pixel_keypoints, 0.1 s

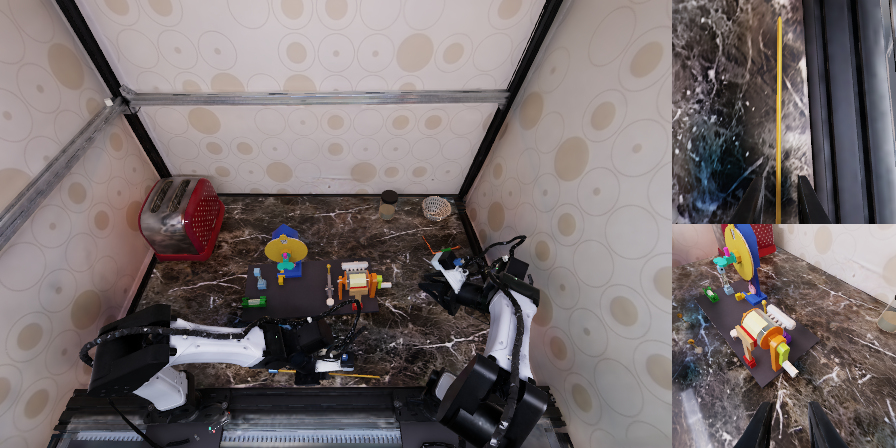R 229 147 759, -70 -14 70, 62 -61 50, 25. L -26 382 780, 46 59 66, -6 76 -64, 25. Camera 885, 0 -64 -77

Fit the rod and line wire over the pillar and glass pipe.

R638608500585597497595575502 L469700514493737509495704515
